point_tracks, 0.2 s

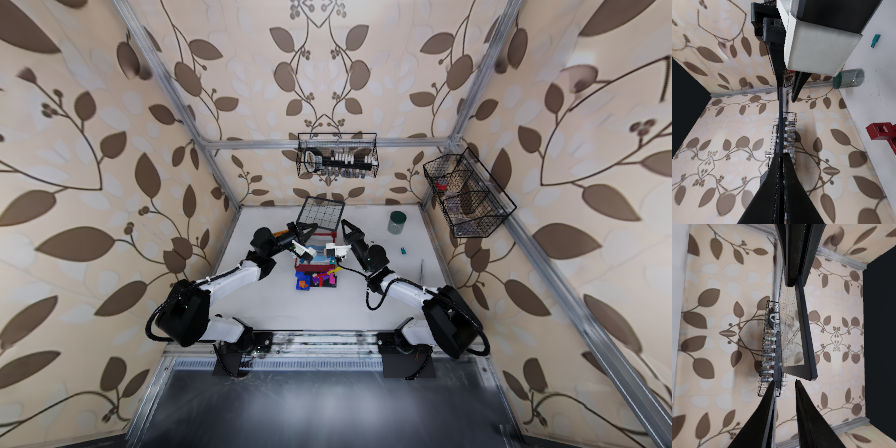R 32 -1 754, -48 -80 35, -5 -37 -93, 19. L -79 9 747, 88 -44 18, 7 50 86, 4. Camera 896, -2 -64 -77
0: (361.3, 250.9, 0.712)
1: (344.5, 225.6, 0.772)
2: (344.4, 221.6, 0.735)
10: (284.8, 241.4, 0.725)
11: (315.1, 228.1, 0.757)
12: (314.1, 224.9, 0.736)

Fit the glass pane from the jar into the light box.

0: (370.3, 258.9, 0.684)
1: (352.4, 233.9, 0.755)
2: (351.9, 229.3, 0.720)
10: (271.9, 236.2, 0.694)
11: (304.1, 222.4, 0.723)
12: (302.1, 218.1, 0.712)
